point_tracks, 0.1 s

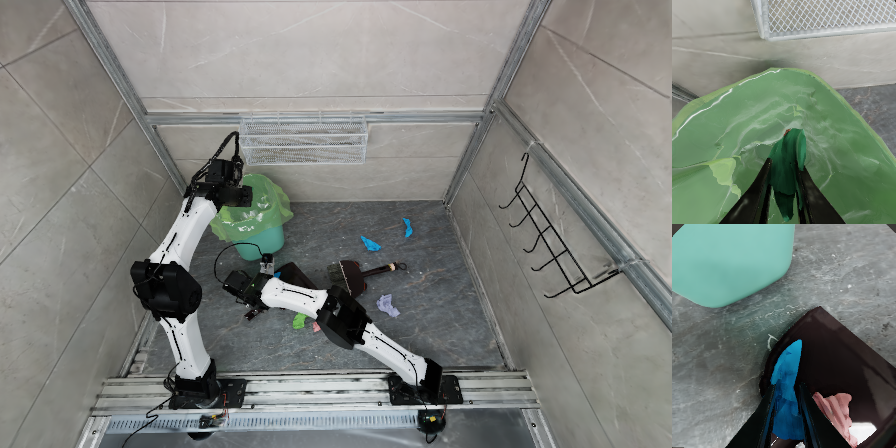R -224 213 943, 0 1 100, 100 3 0, 22. L -312 -93 914, 4 -7 100, 100 6 -3, 24. Camera 902, 0 -64 -77
0: (262.9, 293.1, 0.823)
1: (266.3, 284.3, 0.943)
2: (278.3, 284.7, 0.943)
10: (229.4, 195.3, 0.794)
11: (251.0, 197.0, 0.913)
12: (238.2, 196.3, 0.914)

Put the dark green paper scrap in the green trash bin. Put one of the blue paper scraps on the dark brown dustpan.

0: (264.3, 296.4, 0.844)
1: (269.2, 285.7, 0.964)
2: (280.6, 286.1, 0.962)
10: (229.7, 195.4, 0.795)
11: (256.3, 197.4, 0.913)
12: (234.0, 196.1, 0.916)
